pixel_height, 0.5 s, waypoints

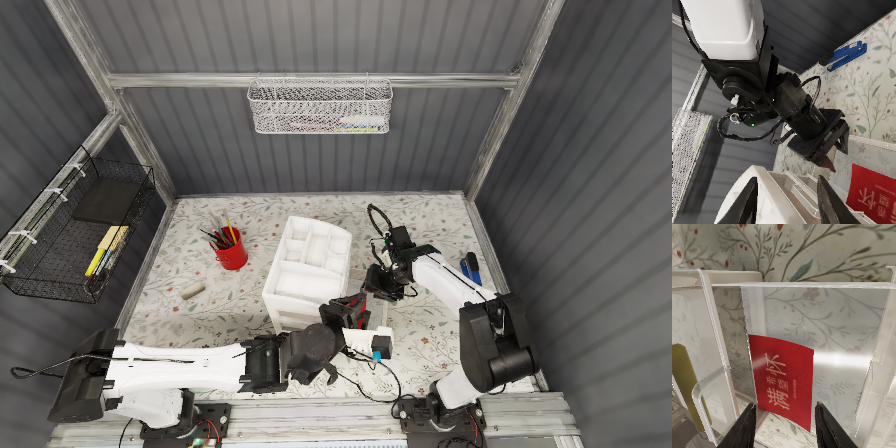R 89 797 408, -46 88 11, 86 47 -18, 39. L 52 618 284, 64 22 74, 21 87 -45, 43. Camera 886, -1 77 63, 100 1 0

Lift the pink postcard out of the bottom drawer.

R368303044501503480501 L363306268500500500501
